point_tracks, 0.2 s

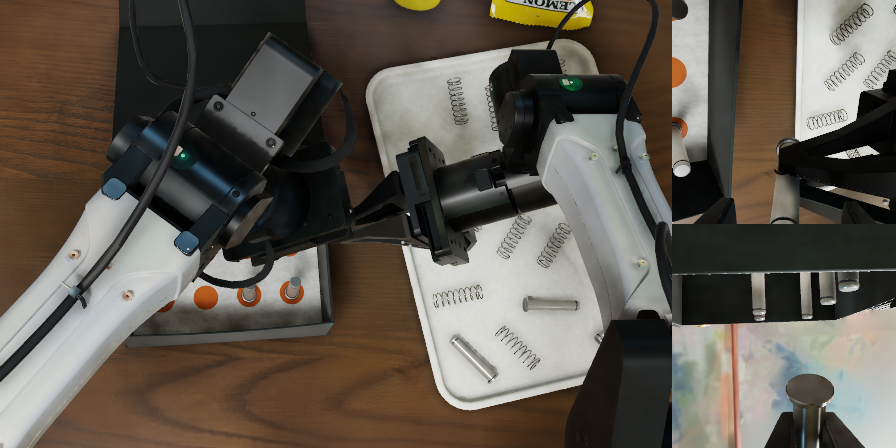R 12 5 756, -91 27 32, 19 95 -25, 10. L -10 -3 723, 38 13 91, 90 -27 -34, 39. Camera 872, 11 -24 -96
0: (482.6, 190.6, 0.717)
1: (346.4, 213.1, 0.760)
2: (353.2, 246.0, 0.752)
10: (256.6, 196.7, 0.613)
11: (356.2, 210.5, 0.713)
12: (292.3, 229.7, 0.733)

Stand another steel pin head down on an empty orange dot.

0: (483.7, 189.2, 0.716)
1: (348.5, 217.2, 0.758)
2: (353.1, 239.2, 0.753)
10: (258.6, 196.1, 0.619)
11: (358.1, 210.9, 0.718)
12: (293.7, 230.6, 0.738)
